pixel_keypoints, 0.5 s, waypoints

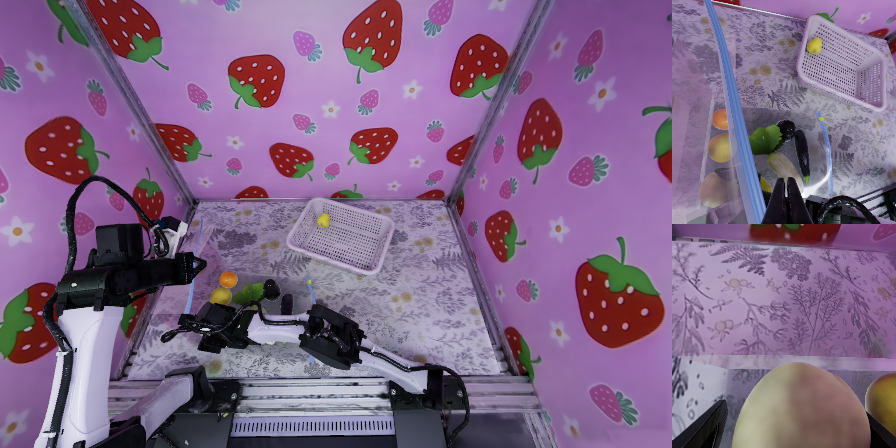R -394 322 855, -71 24 66, 15 -87 48, 86. L -327 98 669, 35 -1 94, 93 -11 -35, 3. Camera 900, 0 -63 -78

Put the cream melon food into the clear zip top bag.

R395652439370683441384622450 L319573500369559502364560498
